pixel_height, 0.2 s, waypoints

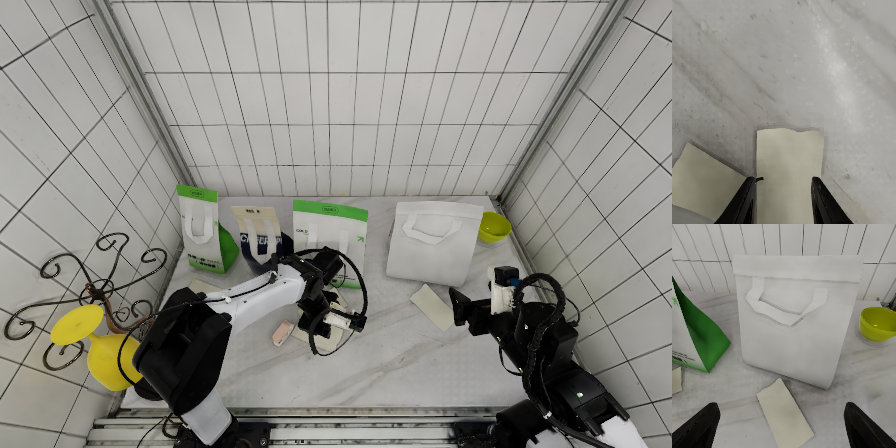R 300 586 303, -17 36 92, 99 3 17, 89. L -18 738 280, 28 95 -11, -36 0 -93, 36. Camera 803, 0 77 64, 100 0 0

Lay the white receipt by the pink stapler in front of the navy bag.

R475292213499502497501 L329327064500500500499
